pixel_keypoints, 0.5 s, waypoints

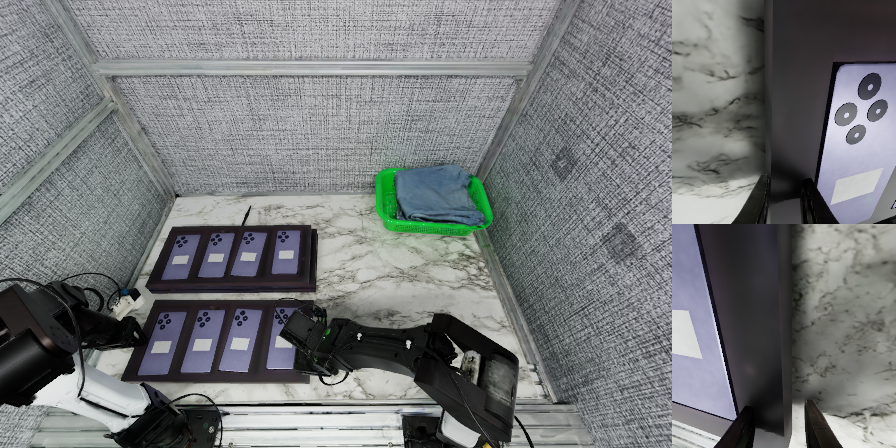R -68 351 718, -30 57 76, 95 22 21, 34. L -517 309 750, 27 59 76, 96 -20 -19, 24. Camera 800, 0 -64 -77

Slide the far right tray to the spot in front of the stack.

R484692500462706500479708499 L263655498310675499298678497
